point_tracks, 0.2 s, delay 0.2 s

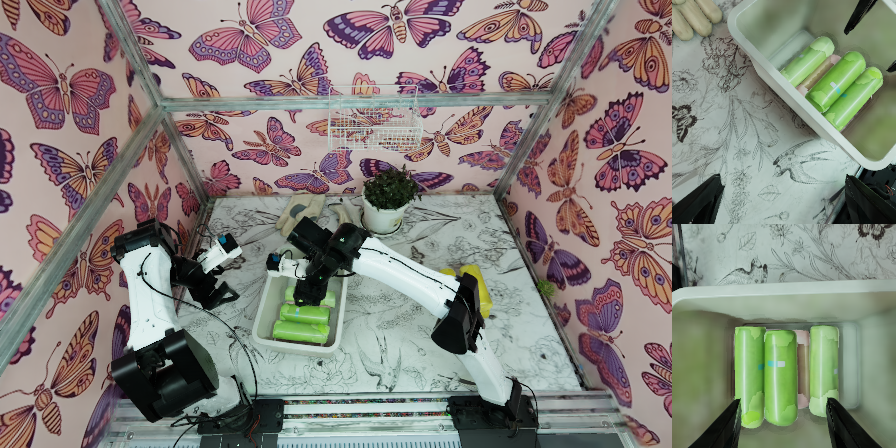R -85 167 772, -44 57 69, 13 -73 68, 59. L -266 145 749, 47 37 80, 60 53 -60, 90. Camera 883, -1 -63 -77
0: (321.7, 268.5, 0.689)
1: (298.6, 305.1, 0.745)
2: (304.9, 277.6, 0.798)
10: (183.8, 271.8, 0.652)
11: (235.8, 299.1, 0.716)
12: (218.2, 269.6, 0.781)

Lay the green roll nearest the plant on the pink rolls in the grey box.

0: (368.7, 256.6, 0.661)
1: (342.7, 302.4, 0.707)
2: (347.6, 265.5, 0.780)
10: (183.9, 271.6, 0.652)
11: (235.9, 299.1, 0.716)
12: (218.2, 269.5, 0.782)
